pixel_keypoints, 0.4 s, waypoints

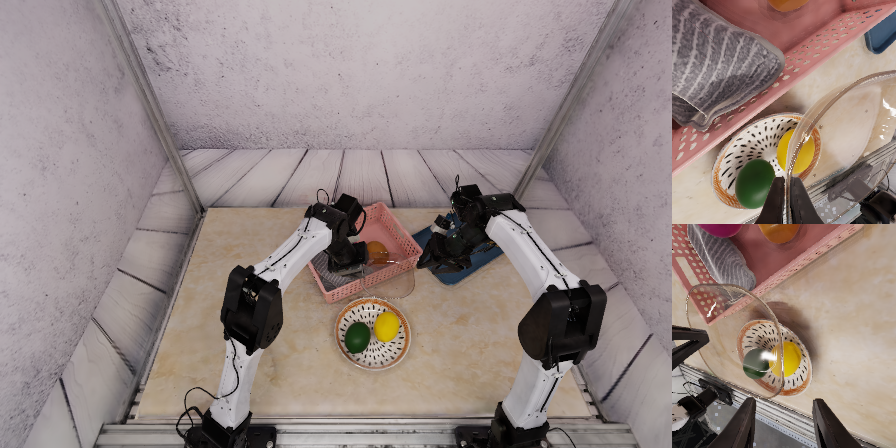R 236 109 847, -47 58 67, 88 37 31, 40. L 65 134 888, 45 62 65, 89 -27 -36, 2. Camera 907, 0 -67 -74

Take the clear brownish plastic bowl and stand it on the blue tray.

R626526500582557498602571501 L505537509528575508523577505
